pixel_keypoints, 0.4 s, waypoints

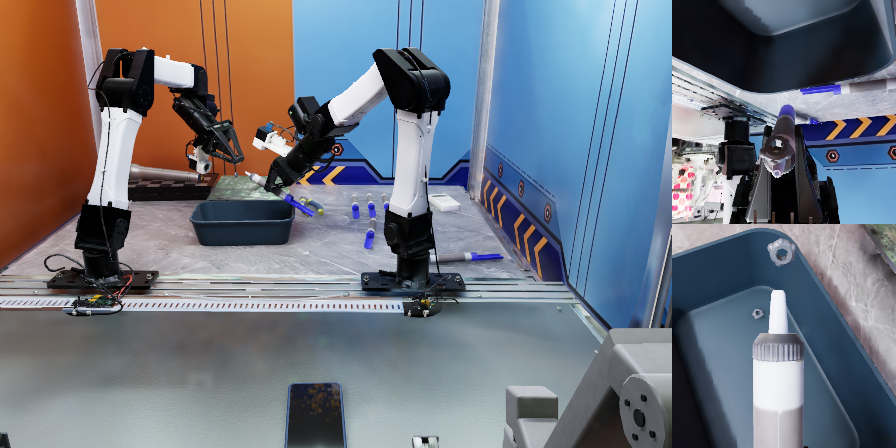R -152 -92 1295, -67 53 52, 39 -34 86, 18. L -242 -160 1314, 69 72 -7, 42 -32 85, 24. Camera 491, 0 -94 -34

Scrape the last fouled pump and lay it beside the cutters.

R473408499441459504445456492 L363348504396402499392404514
